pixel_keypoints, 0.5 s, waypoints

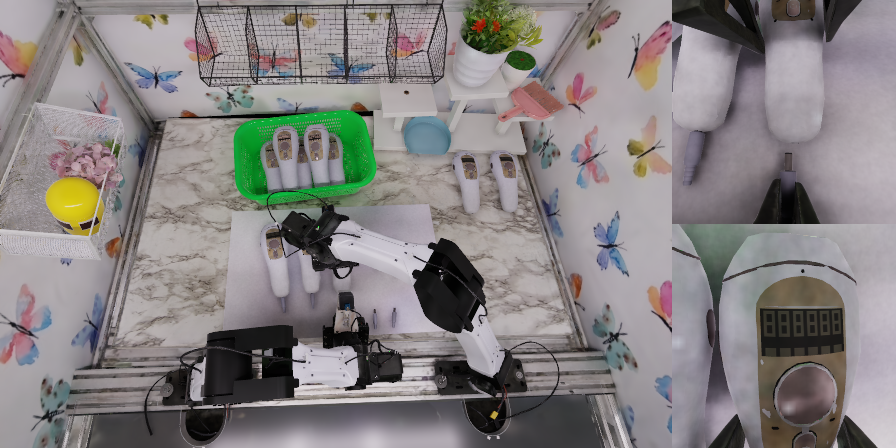R 7 83 903, 16 19 97, 98 -14 -13, 56. L 15 211 867, -9 -49 86, 100 -4 9, 9. Camera 894, 2 -44 -90

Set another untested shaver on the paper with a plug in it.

R496542500497552497511549503 L514686501513628501505629503
